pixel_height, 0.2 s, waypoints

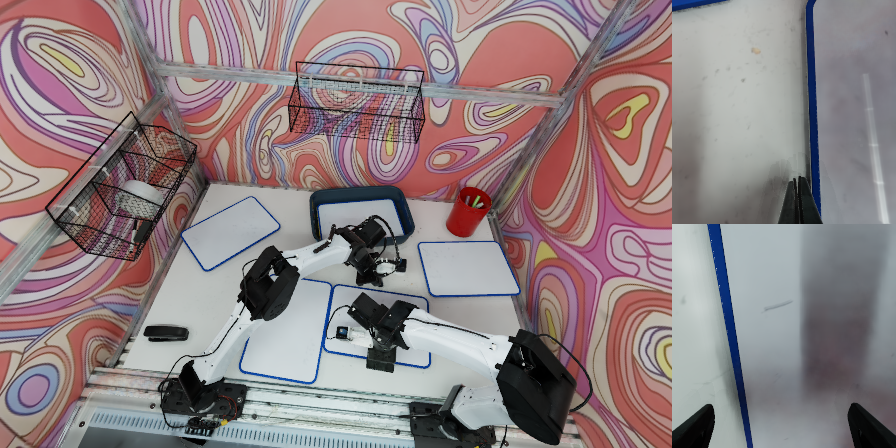R 137 838 261, 2 99 15, 15 -15 98, 89. L 157 854 453, 51 85 -10, -16 -2 -99, 0. Camera 881, 2 78 63, 100 -3 0

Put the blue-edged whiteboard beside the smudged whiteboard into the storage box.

R379346037501501499501
